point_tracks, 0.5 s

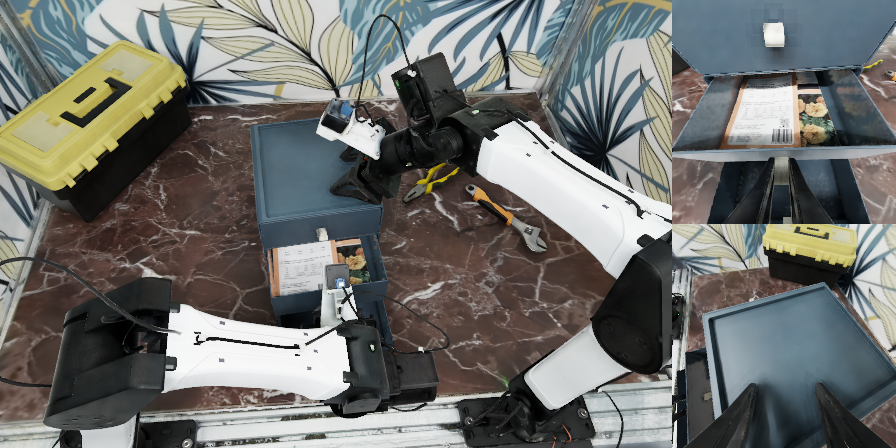R 11 -77 699, -72 18 67, 24 -84 48, 63. L -7 128 707, -15 -39 91, 99 -9 12, 13. Camera 777, 0 -55 -83
0: (408.5, 150.0, 0.619)
1: (337.0, 195.3, 0.679)
2: (349.6, 152.1, 0.720)
10: (344.3, 358.6, 0.598)
11: (341.8, 306.0, 0.709)
12: (320.8, 308.4, 0.705)

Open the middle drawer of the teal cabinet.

0: (408.6, 160.9, 0.633)
1: (343.2, 208.7, 0.697)
2: (355.6, 167.6, 0.740)
10: (358.6, 418.2, 0.554)
11: (349.4, 355.2, 0.666)
12: (335.7, 357.5, 0.663)
